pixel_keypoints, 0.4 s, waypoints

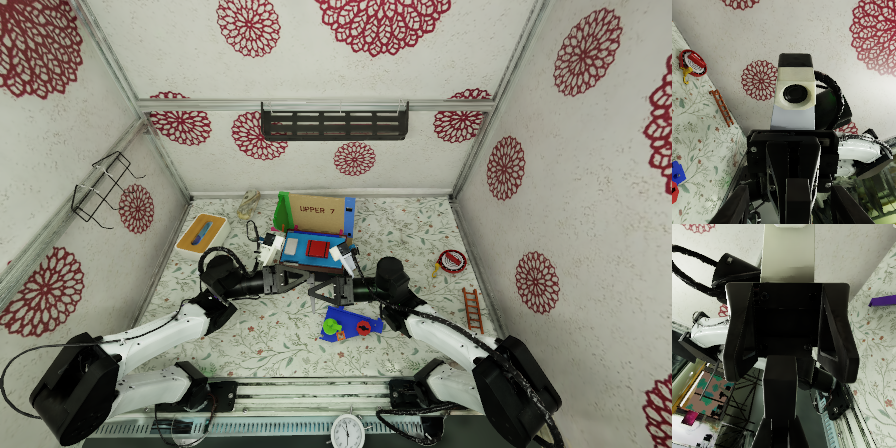R -50 161 670, -100 4 -2, -1 22 98, 6. L -76 125 682, 99 -13 4, 1 -22 -98, 48. Camera 879, 0 -64 -77

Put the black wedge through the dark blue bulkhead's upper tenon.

R529597500479601505479601495 L419587498467576490471577501
